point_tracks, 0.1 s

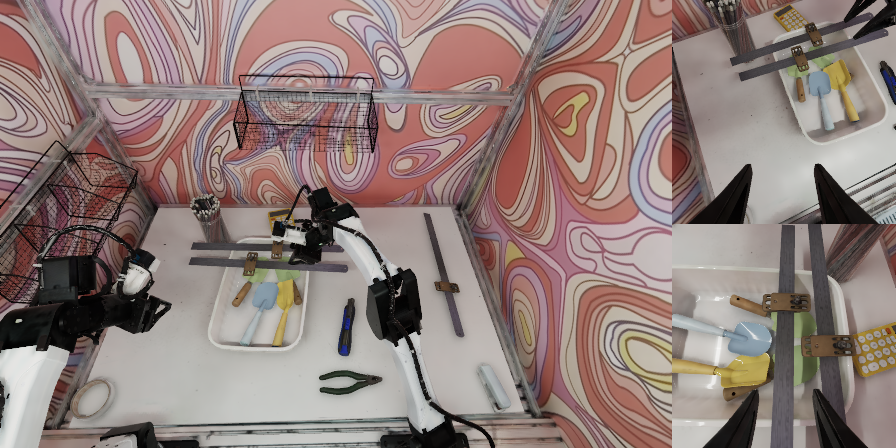R -121 87 933, -66 45 60, 1 -79 61, 51. L -389 166 702, 20 8 98, 93 28 -22, 59. Camera 910, 3 -64 -76
0: (319.9, 236.2, 0.862)
1: (292.3, 265.3, 0.912)
2: (294.4, 244.1, 0.955)
10: (104.0, 311.7, 0.584)
11: (169.4, 308.1, 0.693)
12: (139.1, 295.6, 0.710)

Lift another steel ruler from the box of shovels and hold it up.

0: (323.9, 238.1, 0.869)
1: (297.1, 267.7, 0.919)
2: (299.9, 247.6, 0.964)
10: (104.1, 311.7, 0.585)
11: (169.6, 308.2, 0.693)
12: (139.0, 295.5, 0.710)
